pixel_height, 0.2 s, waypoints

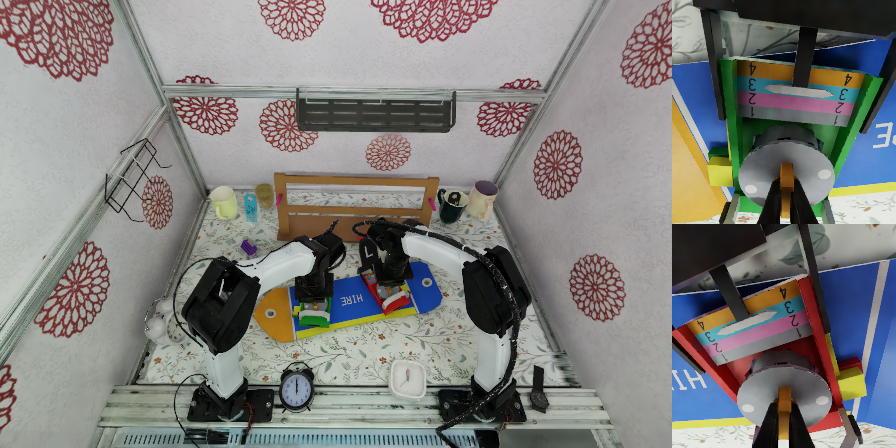R 166 815 447, 0 100 0, 99 0 11, 8. L -51 816 396, 0 100 0, 100 0 5, 8. Camera 876, 1 77 64, 100 -1 0

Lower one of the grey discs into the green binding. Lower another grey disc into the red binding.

R388285055500507500492 L316301054502515501492
